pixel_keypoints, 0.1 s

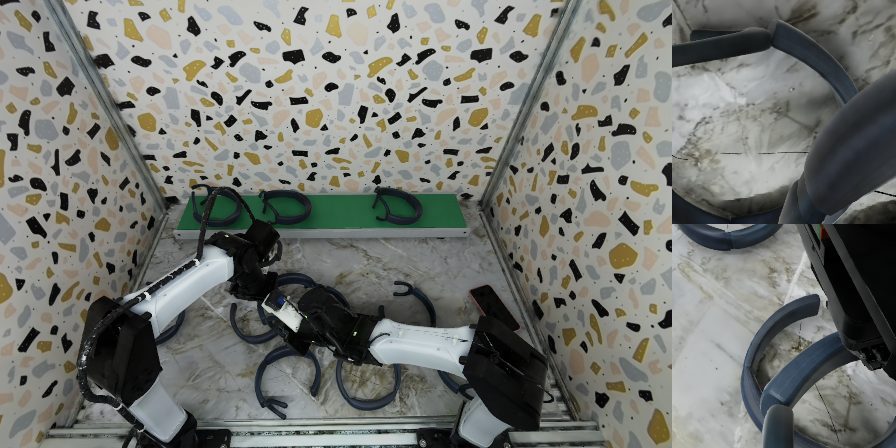R -129 230 784, -76 9 64, 40 -71 58, 7. L -186 183 856, 5 55 83, 99 10 -12, 12. Camera 876, 0 -68 -74

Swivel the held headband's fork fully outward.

R476653481440648497443636489 L414578500431608501423607499
